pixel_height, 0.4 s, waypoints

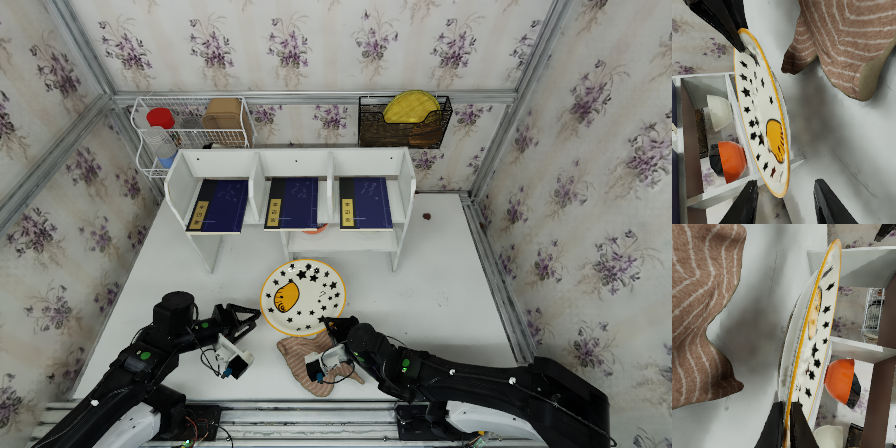R -18 747 328, -60 41 68, -30 -91 28, 4. L -196 730 328, 76 45 46, -39 89 -23, 37. Camera 864, 0 76 65, 100 0 0

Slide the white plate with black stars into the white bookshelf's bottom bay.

R329323116500500500496 L264313127505498497499
